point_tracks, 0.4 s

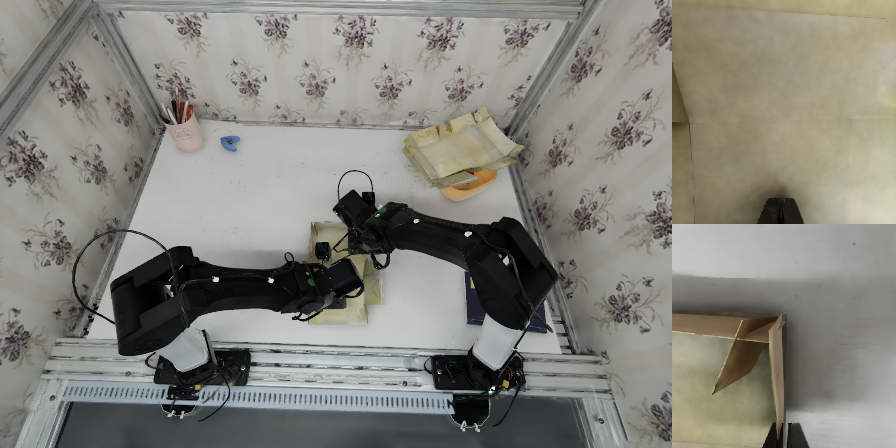R 77 50 890, 0 16 99, 100 -1 1, 2. L -15 167 850, 17 16 97, 99 -6 -16, 0. Camera 832, 1 -51 -86
0: (371.4, 238.0, 0.771)
1: (362.2, 243.7, 0.890)
2: (370.7, 243.6, 0.890)
10: (319.1, 294.8, 0.734)
11: (333.8, 292.8, 0.849)
12: (325.7, 293.0, 0.852)

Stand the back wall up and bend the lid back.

0: (372.5, 224.8, 0.748)
1: (363.3, 241.9, 0.861)
2: (371.6, 241.7, 0.861)
10: (320.3, 294.7, 0.739)
11: (335.6, 293.7, 0.854)
12: (327.6, 293.8, 0.857)
